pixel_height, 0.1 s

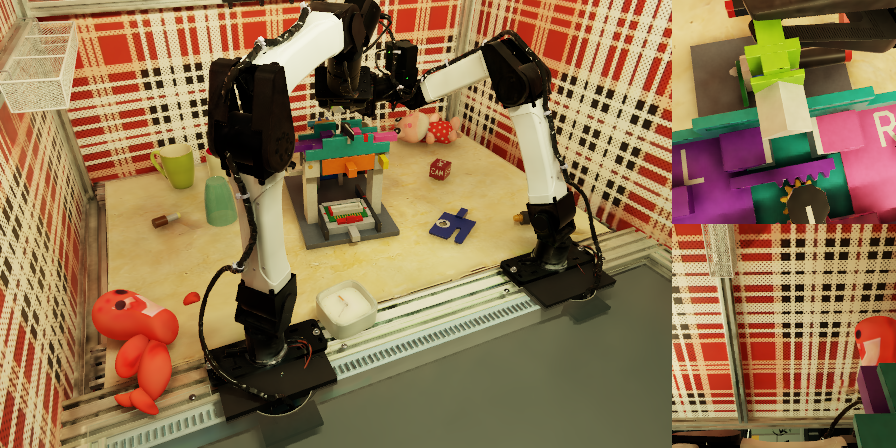R -2 365 1006, -87 1 -50, 1 100 0, 19. L 9 339 894, -3 76 65, 100 1 4, 41. Camera 640, 0 58 82, 100 0 0

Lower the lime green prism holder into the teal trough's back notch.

R335099275500500500481 L341106301500500500501
